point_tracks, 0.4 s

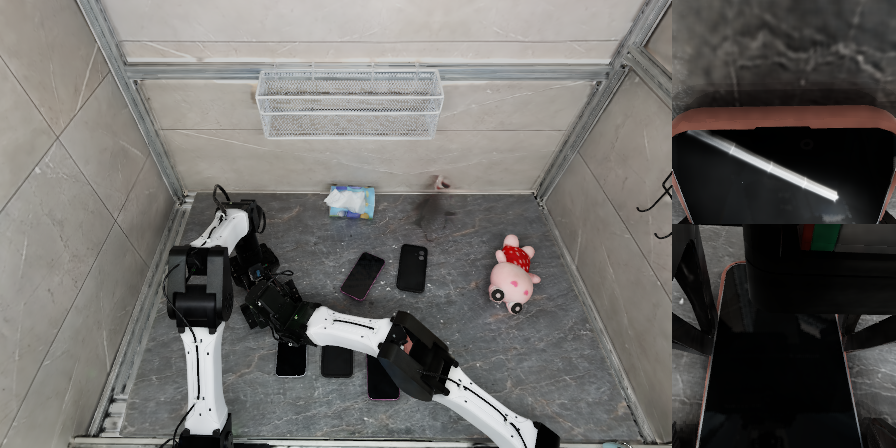R -182 189 991, -40 -15 90, 85 -42 31, 91. L -210 149 1023, 6 70 71, 86 -40 33, 75. Camera 899, 0 -63 -77
0: (278.7, 313.1, 0.882)
1: (246.8, 306.8, 0.973)
2: (285.4, 286.3, 1.008)
10: (248.2, 250.2, 0.938)
11: (274.1, 271.6, 1.039)
12: (241.7, 287.3, 1.008)

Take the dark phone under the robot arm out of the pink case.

0: (278.9, 311.4, 0.875)
1: (246.3, 304.9, 0.965)
2: (285.5, 284.5, 1.000)
10: (248.2, 250.8, 0.941)
11: (270.5, 273.4, 1.039)
12: (244.4, 286.1, 1.013)
